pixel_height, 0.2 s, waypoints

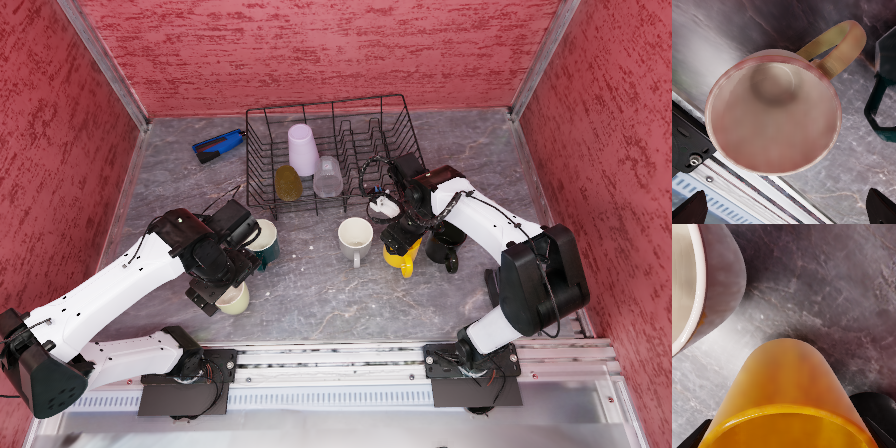R 136 795 419, -13 99 9, 68 2 73, 81. L -227 749 282, 3 100 2, 63 -4 78, 93. Camera 889, -2 87 50, 100 2 0

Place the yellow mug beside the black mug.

R402234087504508500484 L233292136498501502501
